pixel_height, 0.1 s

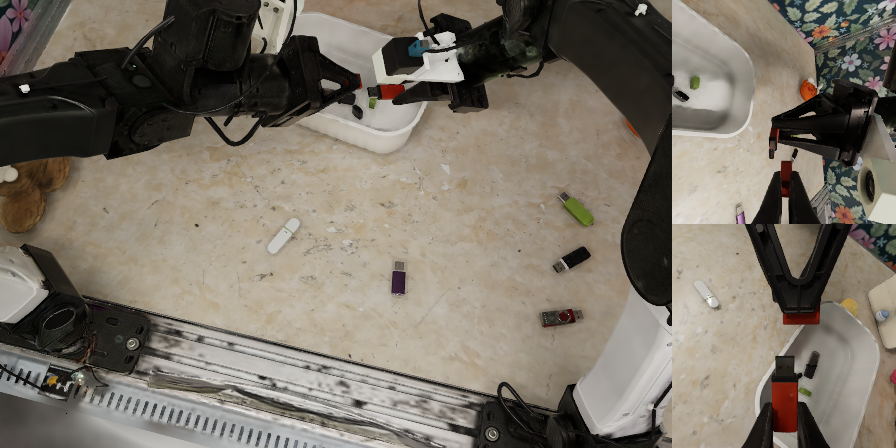R 80 574 427, -71 70 10, -20 -34 92, 16. L 12 530 402, 81 45 36, 54 -81 -20, 6. Camera 733, 0 92 40, 100 0 0

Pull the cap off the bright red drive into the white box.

R400088161500499502484 L339092192498500504494
